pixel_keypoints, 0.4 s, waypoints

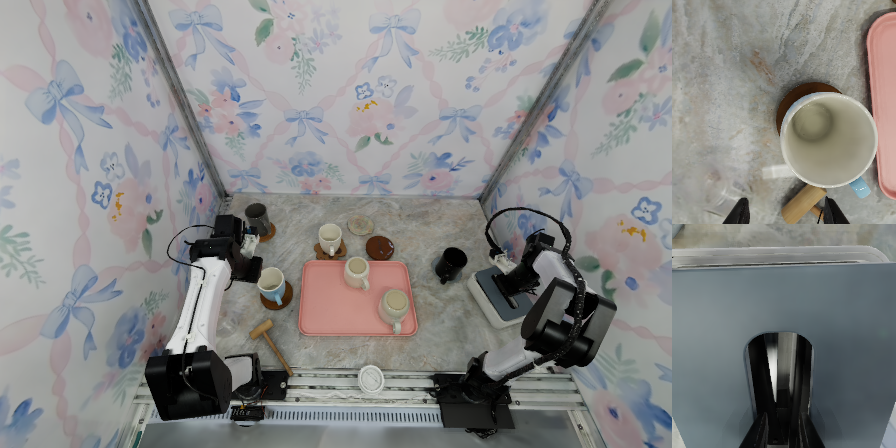R 542 212 887, 9 54 84, 95 -29 8, 20. L -245 142 802, 3 35 94, 99 11 -8, 39. Camera 902, 1 -63 -78

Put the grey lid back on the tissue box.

R684580506660605504673599506 L401560500427575500405571500
